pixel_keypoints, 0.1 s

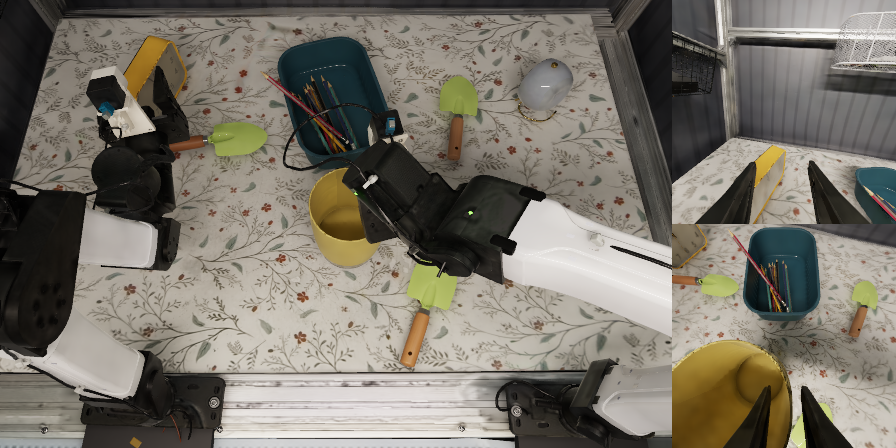R 68 -41 632, -16 -27 95, 96 -25 9, 32. L -278 -204 651, -18 -96 21, 98 -19 -2, 54. Camera 726, -1 -37 -93

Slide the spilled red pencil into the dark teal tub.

R576489499531464500570449500 L342379497344267520315283521
